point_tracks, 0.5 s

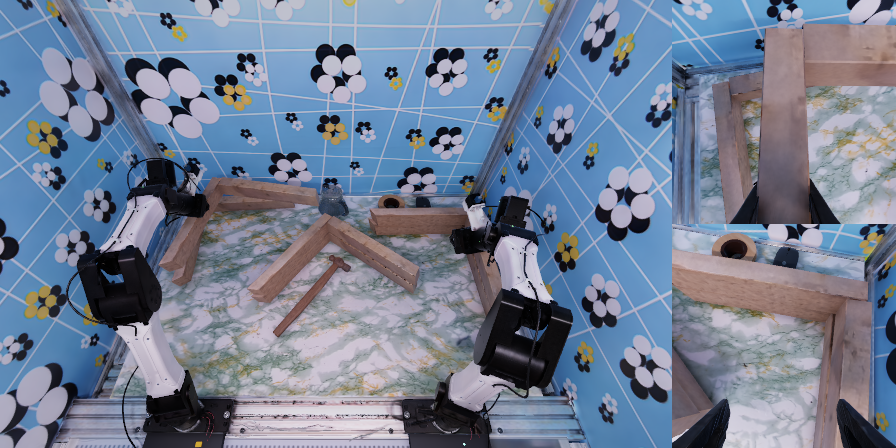R 365 37 872, -7 -1 100, 98 -16 7, 74. L -414 -54 956, 10 2 99, 99 10 -10, 30. Camera 882, -1 -64 -77
0: (490.0, 239.7, 0.753)
1: (449.9, 240.0, 0.869)
2: (481.8, 234.5, 0.875)
10: (178.0, 203.1, 0.836)
11: (209.3, 207.4, 0.953)
12: (194.1, 205.8, 0.958)

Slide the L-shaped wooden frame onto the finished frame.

0: (508.3, 245.1, 0.777)
1: (469.5, 242.9, 0.898)
2: (501.9, 240.6, 0.897)
10: (167.8, 204.2, 0.884)
11: (190.2, 205.8, 1.004)
12: (184.0, 206.0, 1.004)
